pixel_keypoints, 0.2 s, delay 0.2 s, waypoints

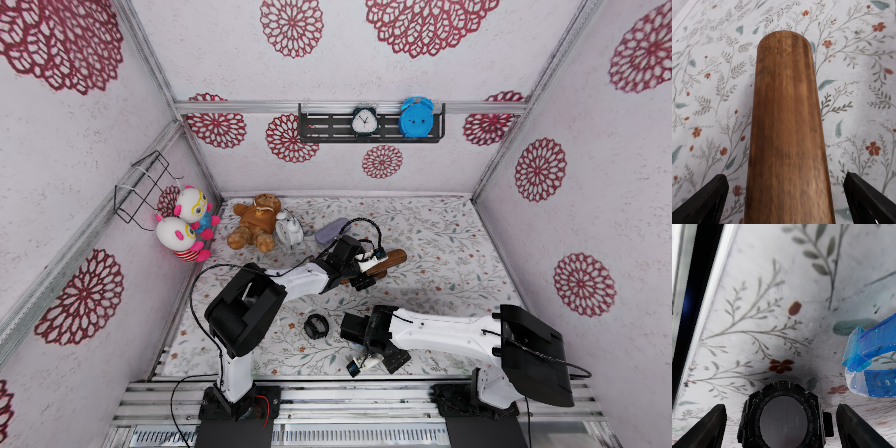R 146 347 701, 24 51 82, -53 -64 55, 75. L 110 143 827, 65 8 76, 34 86 -39, 81. Camera 799, 0 -64 -77

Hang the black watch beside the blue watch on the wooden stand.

R549673512561702515543661507 L513567499540582502529544496
